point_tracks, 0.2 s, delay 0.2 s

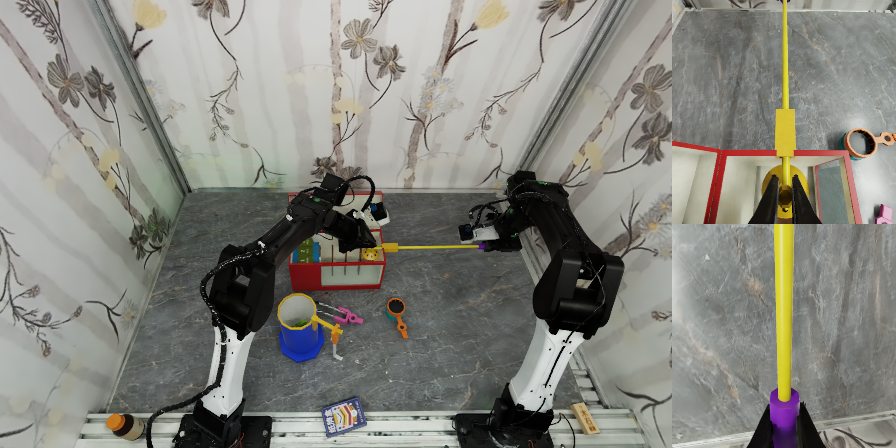R 416 60 943, -11 50 86, -4 -86 50, 15. L 92 49 908, 75 39 53, 4 77 -63, 11. Camera 891, 1 -63 -77
0: (511.9, 223.9, 0.840)
1: (489.6, 251.8, 0.934)
2: (486.2, 240.2, 0.952)
10: (337.0, 224.8, 0.844)
11: (371.6, 247.5, 0.898)
12: (370.3, 237.9, 0.918)

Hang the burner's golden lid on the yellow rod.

0: (506.8, 223.6, 0.834)
1: (483.2, 248.8, 0.932)
2: (481.3, 242.0, 0.942)
10: (337.2, 224.8, 0.846)
11: (371.4, 245.8, 0.904)
12: (370.6, 239.5, 0.917)
